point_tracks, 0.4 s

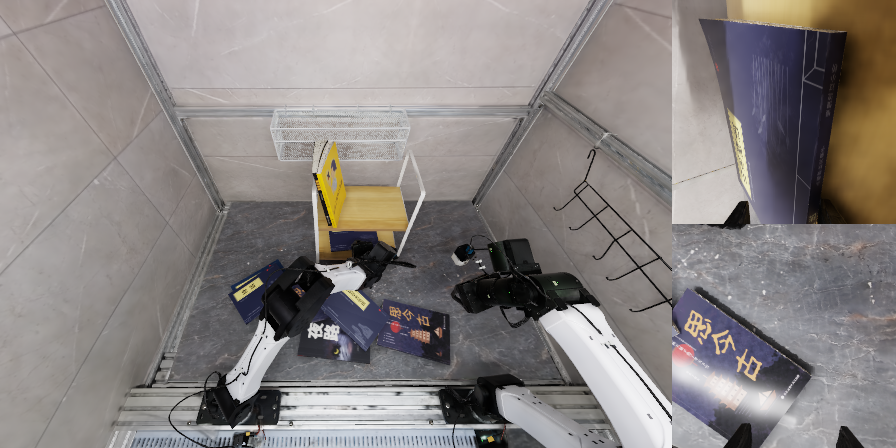R 331 180 644, -14 28 95, 94 -27 21, 43. L 80 83 896, -14 -34 93, 8 93 36, 38. Camera 801, 0 -65 -76
0: (497.8, 292.2, 0.530)
1: (452.6, 297.0, 0.637)
2: (472.8, 289.0, 0.651)
10: (366.3, 263.1, 0.785)
11: (358.3, 253.9, 0.906)
12: (357.5, 239.7, 0.886)

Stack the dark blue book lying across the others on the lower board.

0: (477.5, 302.2, 0.534)
1: (437.7, 304.1, 0.644)
2: (457.7, 293.5, 0.656)
10: (367.0, 267.2, 0.711)
11: (358.6, 260.0, 0.834)
12: (356.2, 244.2, 0.818)
